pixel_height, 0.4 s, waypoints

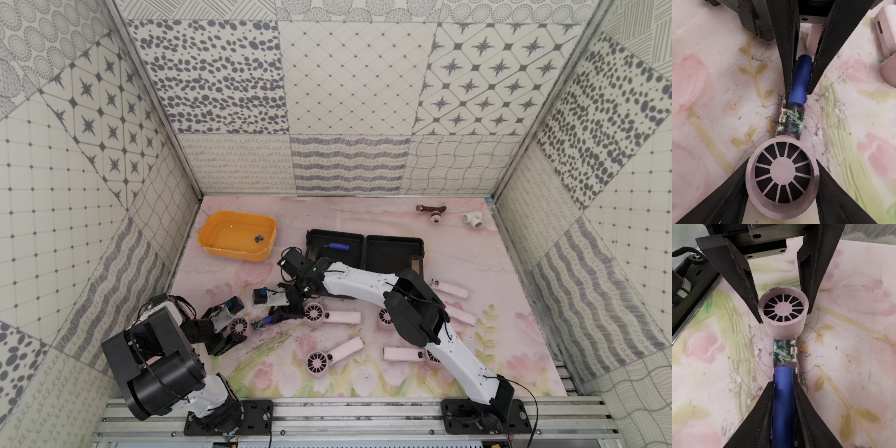R -167 847 357, -65 70 -29, -34 7 94, 18. L -263 848 321, 58 75 33, 53 -3 -85, 61. Camera 886, 1 77 64, 100 -1 0

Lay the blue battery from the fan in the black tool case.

R273299104500497519487 L228326072500500504517
